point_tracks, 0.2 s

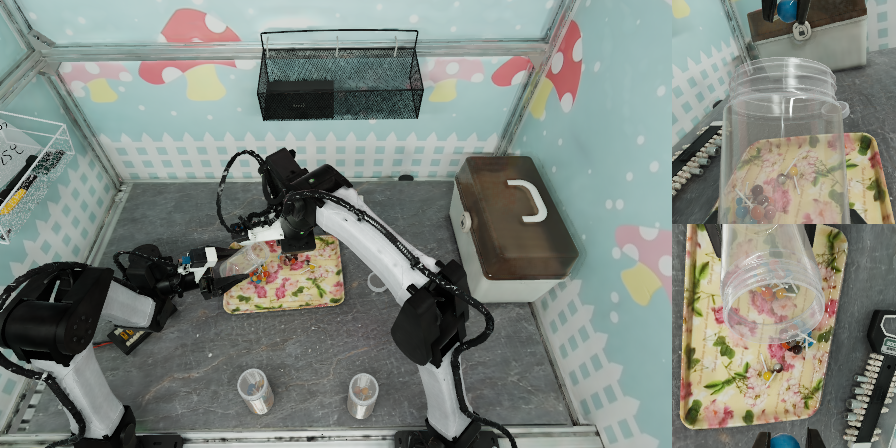R -102 32 797, -30 34 89, -20 -94 29, 13. L -213 90 856, 94 -23 26, 31 88 -36, 54. Camera 864, 1 -63 -78
0: (299.0, 218.8, 0.691)
1: (287.6, 247.1, 0.793)
2: (284.9, 231.7, 0.802)
10: (183.3, 278.9, 0.825)
11: (243.5, 280.1, 0.843)
12: (236.1, 249.7, 0.870)

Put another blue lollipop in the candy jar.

0: (290.7, 217.9, 0.673)
1: (276.6, 241.7, 0.777)
2: (274.0, 229.5, 0.782)
10: (183.3, 278.9, 0.825)
11: (241.4, 271.7, 0.850)
12: (238.1, 257.8, 0.862)
